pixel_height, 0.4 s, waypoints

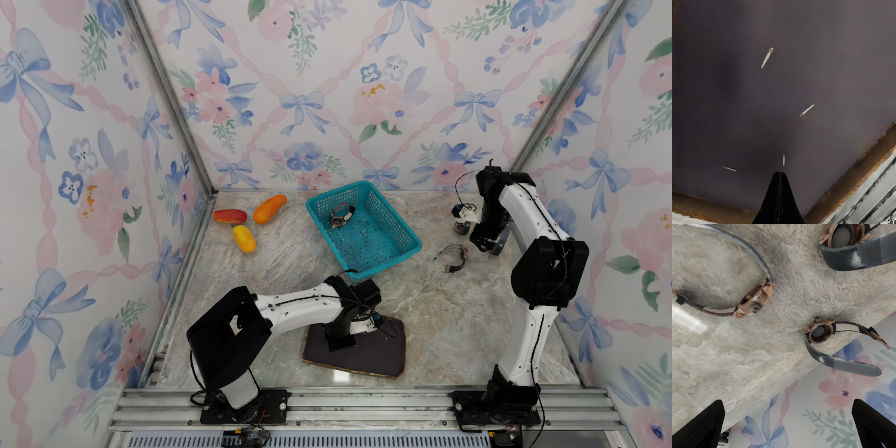R 487 728 556, 33 94 6, 59 -26 76, 92. L 22 822 276, 0 100 0, 24 0 -97, 0. Camera 871, 2 77 63, 100 -2 0

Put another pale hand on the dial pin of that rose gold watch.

R477237122482442497501 L337339049
